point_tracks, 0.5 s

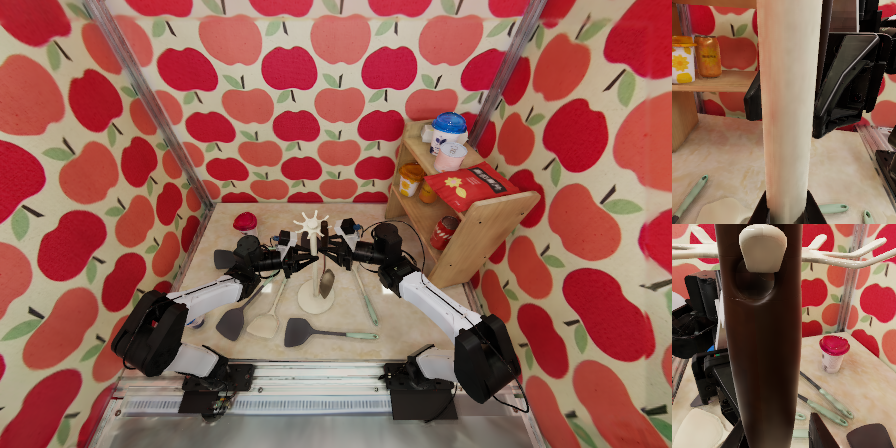R -33 61 720, -96 -15 22, 26 -72 64, 33. L -68 96 753, 99 -11 10, 14 73 -67, 18. Camera 903, 0 -64 -77
0: (365.8, 252.3, 0.694)
1: (322.0, 252.3, 0.704)
2: (327.3, 238.1, 0.737)
10: (273.3, 260.4, 0.742)
11: (314.2, 260.9, 0.741)
12: (313.1, 250.6, 0.766)

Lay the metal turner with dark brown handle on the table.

0: (365.7, 253.2, 0.689)
1: (321.4, 250.6, 0.695)
2: (327.4, 235.9, 0.728)
10: (273.3, 260.4, 0.742)
11: (314.1, 260.2, 0.742)
12: (313.2, 251.2, 0.765)
